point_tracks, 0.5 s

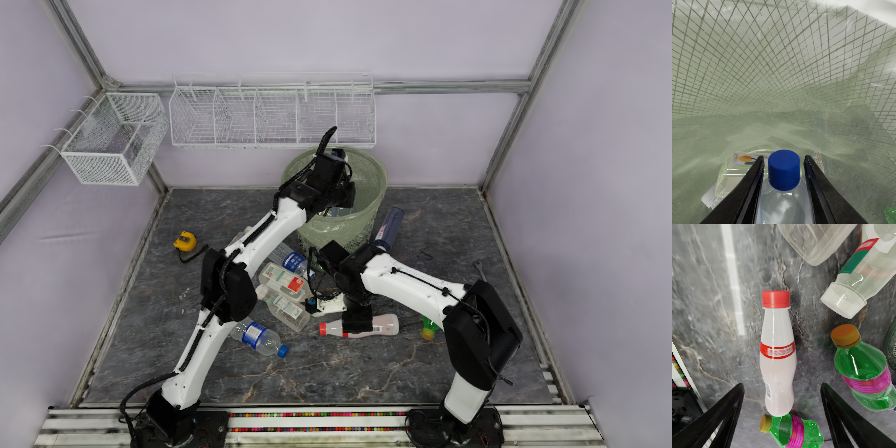R 45 224 841, 0 61 80, -7 -79 60, 80. L 29 -91 963, 38 -16 91, 92 13 -36, 38. Camera 885, 0 -62 -78
0: (356.9, 293.5, 0.746)
1: (356.3, 335.3, 0.811)
2: (352.4, 296.4, 0.871)
10: (329.2, 195.2, 0.854)
11: (355.9, 192.8, 0.953)
12: (336.8, 190.8, 0.974)

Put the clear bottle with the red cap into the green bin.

0: (357.7, 294.8, 0.746)
1: (358.3, 337.9, 0.808)
2: (353.8, 299.1, 0.871)
10: (328.8, 194.9, 0.854)
11: (357.7, 192.5, 0.951)
12: (333.4, 190.2, 0.977)
